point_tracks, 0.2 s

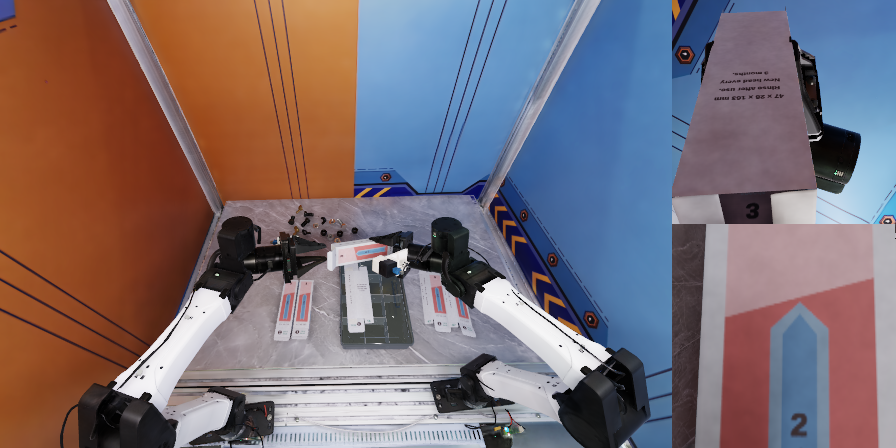R 96 62 699, -86 -13 50, 1 -97 -25, 48. L -35 66 636, 97 -10 24, -3 -96 -29, 27. Camera 847, -3 -67 -74
0: (421.6, 257.5, 0.639)
1: (373.3, 261.0, 0.707)
2: (374.3, 235.6, 0.691)
10: (267.6, 259.3, 0.607)
11: (320.5, 243.0, 0.629)
12: (321.4, 262.0, 0.642)

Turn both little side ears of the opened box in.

0: (422.3, 256.7, 0.640)
1: (374.2, 257.4, 0.708)
2: (375.3, 236.4, 0.694)
10: (264.1, 262.3, 0.609)
11: (317.2, 247.3, 0.632)
12: (317.7, 265.9, 0.644)
